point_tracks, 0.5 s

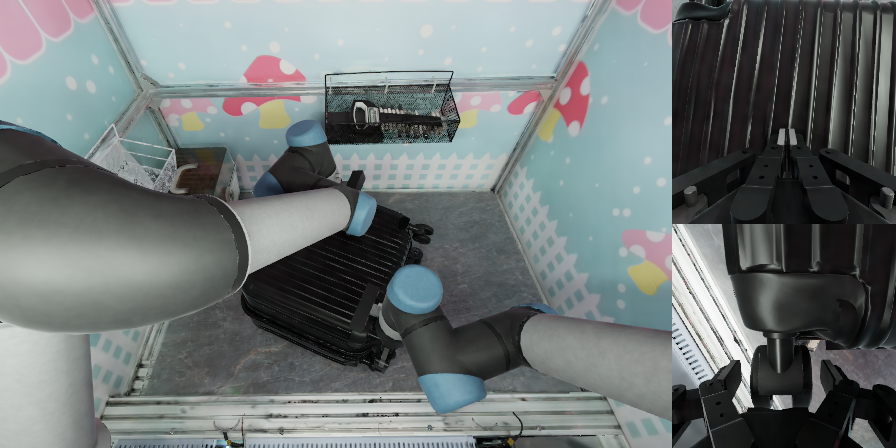R 110 267 693, -3 60 80, 42 -72 56, 70. L 23 13 822, 30 67 68, -32 74 -59, 1. Camera 880, -1 -63 -78
0: (395.6, 326.6, 0.598)
1: (378.9, 365.1, 0.668)
2: (392.4, 327.1, 0.718)
10: (330.6, 195.3, 0.740)
11: (343.7, 231.9, 0.816)
12: (346.2, 225.8, 0.828)

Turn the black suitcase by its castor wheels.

0: (395.7, 325.6, 0.599)
1: (383.3, 353.0, 0.683)
2: (388.9, 337.3, 0.704)
10: (330.6, 195.3, 0.740)
11: (343.7, 231.7, 0.816)
12: (346.0, 225.9, 0.828)
